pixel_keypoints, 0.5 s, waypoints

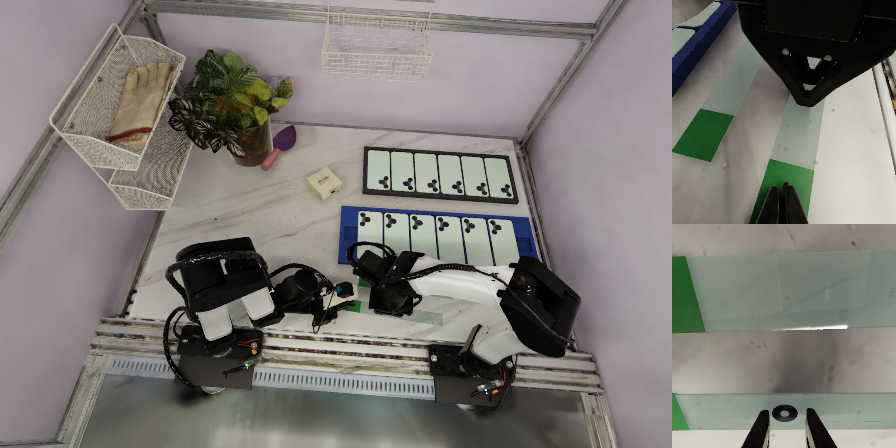R 128 217 916, -3 49 87, 99 15 -5, 21. L 34 209 923, 85 17 49, 10 87 -48, 3. Camera 919, 2 -49 -87

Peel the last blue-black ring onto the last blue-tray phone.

R557605507543625506555628506 L472615503513629502512613506
